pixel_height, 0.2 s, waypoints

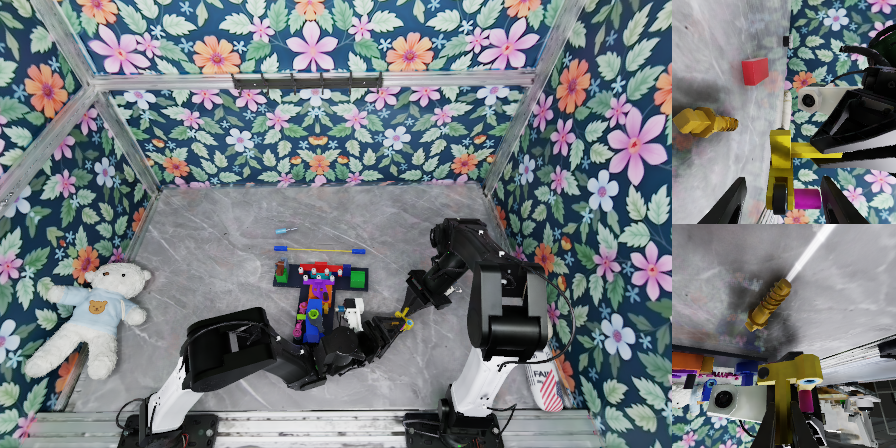R 159 782 356, -55 77 -32, 50 0 -86, 10. L 133 810 325, 85 19 49, 17 -98 8, 54. Camera 883, -1 78 62, 100 1 0

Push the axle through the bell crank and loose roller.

R408311101500500500490 L398329072499499499501
